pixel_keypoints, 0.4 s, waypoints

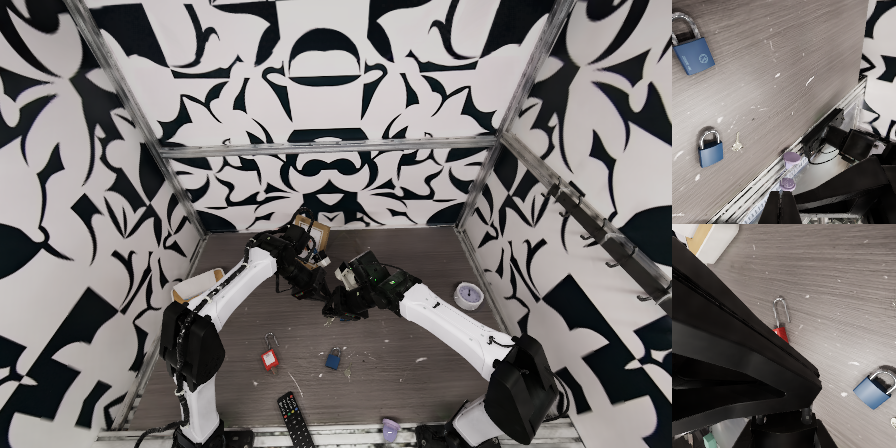R -15 237 712, -69 47 56, 72 38 57, 31. L -22 207 739, 69 64 35, 68 -40 -61, 4. Camera 877, -2 -70 -72

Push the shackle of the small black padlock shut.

R526602496490619515496621490 L461575477493612487490614479
